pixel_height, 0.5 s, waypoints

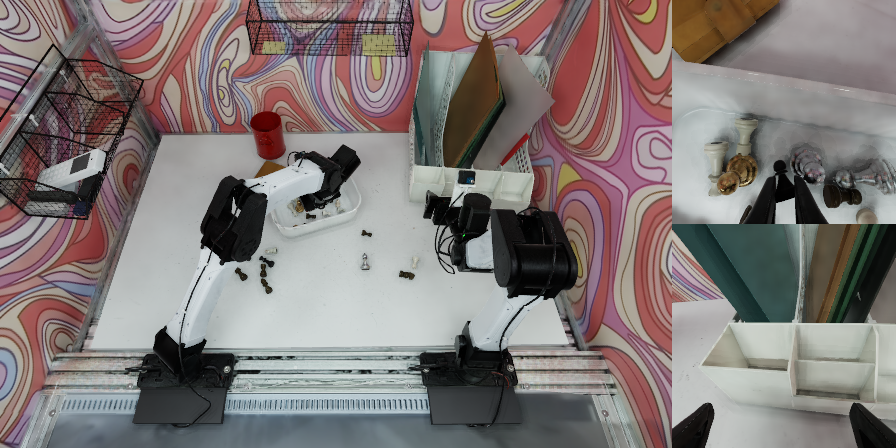R 277 782 610, -6 32 94, 99 11 3, 90. L -75 837 645, -27 86 44, 86 1 50, 15. Camera 879, -1 83 56, 100 1 0

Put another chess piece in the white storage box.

R446195096 L313199042501502500494
